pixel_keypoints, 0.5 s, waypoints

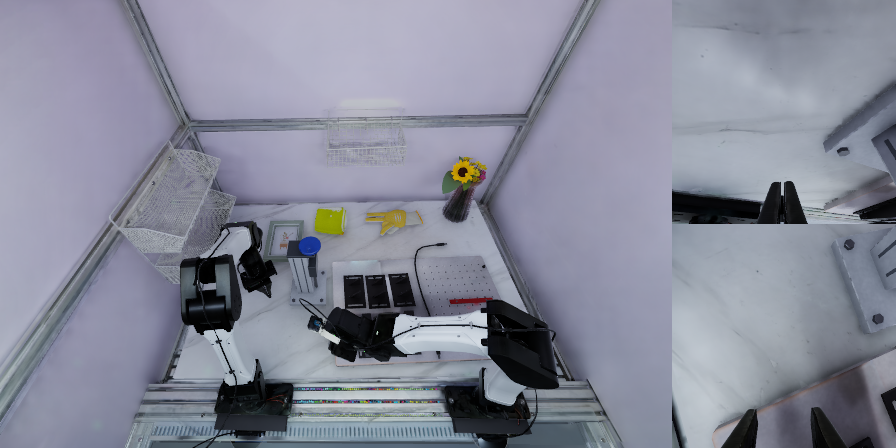R -6 322 782, -46 32 83, 31 -82 49, 33. L -219 217 879, 19 80 57, 87 -40 27, 3. Camera 879, -3 -65 -76

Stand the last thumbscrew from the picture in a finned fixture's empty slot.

R501676498468669492481641493 L424587452442628442439632442
